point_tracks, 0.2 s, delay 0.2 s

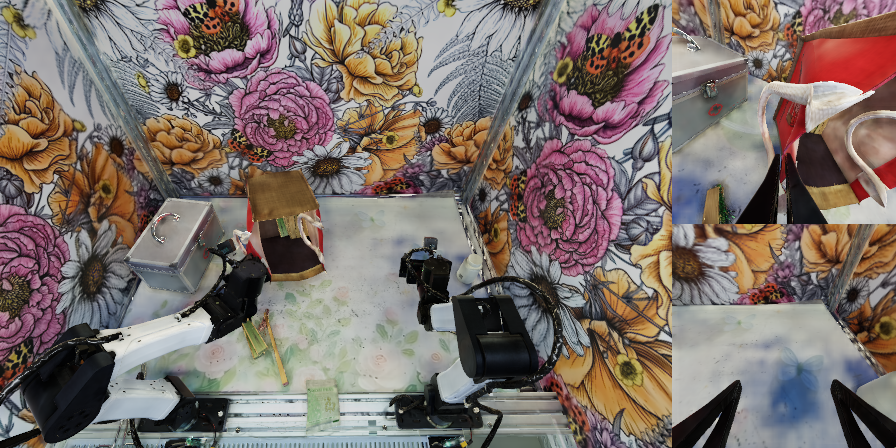R 259 102 932, 11 -48 87, 99 5 -10, 93. L -235 93 841, -17 -50 85, 92 -39 -5, 6. Camera 878, 0 -65 -76
0: (427.8, 283.5, 0.828)
1: (403.0, 256.5, 0.938)
2: (441.1, 258.9, 0.927)
10: (246.1, 287.9, 0.739)
11: (254.0, 256.2, 0.840)
12: (245.3, 259.9, 0.841)

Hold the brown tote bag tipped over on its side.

10: (248.5, 292.9, 0.740)
11: (261.9, 267.8, 0.852)
12: (254.5, 270.1, 0.854)
